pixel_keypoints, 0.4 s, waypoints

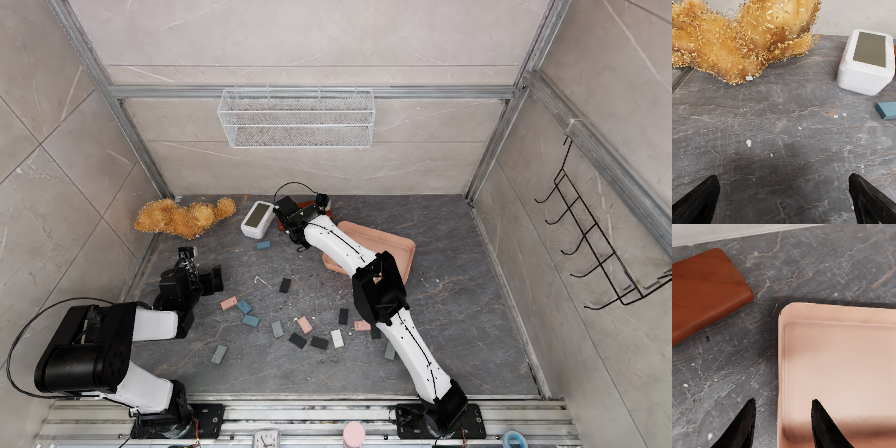R -30 32 979, 33 4 94, 93 16 -34, 41. L -398 139 939, -9 -37 92, 99 -9 7, 92. Camera 870, 0 -65 -76

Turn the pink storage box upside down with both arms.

R480530573488527563501531567
